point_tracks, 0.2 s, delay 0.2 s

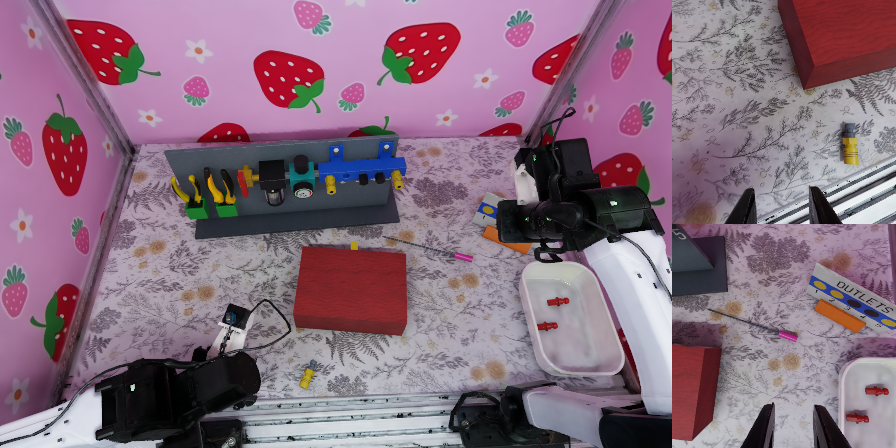R 307 -2 725, 0 4 100, 100 -1 0, 27. L -163 235 720, 20 -3 98, 94 28 -19, 32. Camera 874, 1 -55 -84
0: (544.6, 219.9, 0.605)
1: (496.8, 223.1, 0.725)
2: (523.5, 222.8, 0.725)
10: (208.2, 386.9, 0.603)
11: (256.3, 363.4, 0.716)
12: (229.6, 353.3, 0.725)

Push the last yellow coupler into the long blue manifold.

0: (576.2, 239.2, 0.594)
1: (520.4, 240.8, 0.713)
2: (547.2, 239.9, 0.714)
10: (233.1, 412.7, 0.616)
11: (278.1, 383.4, 0.728)
12: (248.8, 371.9, 0.738)
